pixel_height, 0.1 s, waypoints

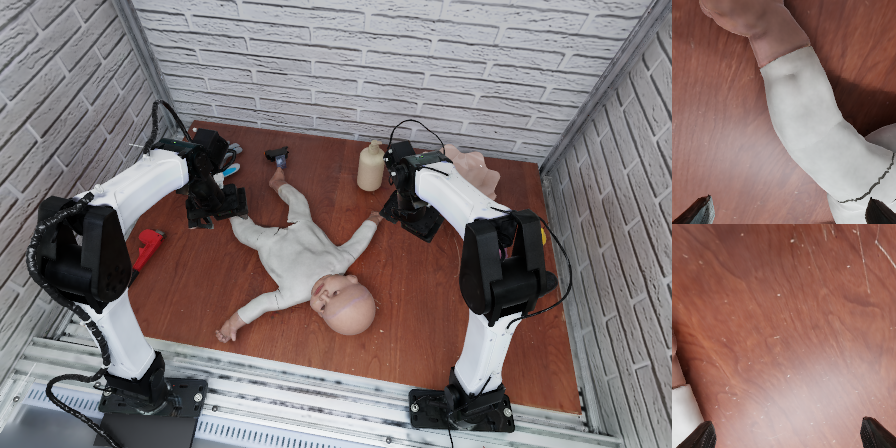R 191 741 488, 17 97 15, 78 -4 -62, 74. L -241 732 498, 13 99 11, 96 -15 22, 78. Camera 846, 2 83 56, 100 -2 0

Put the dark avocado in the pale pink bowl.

R425228114507507495502 L231223117510517495500
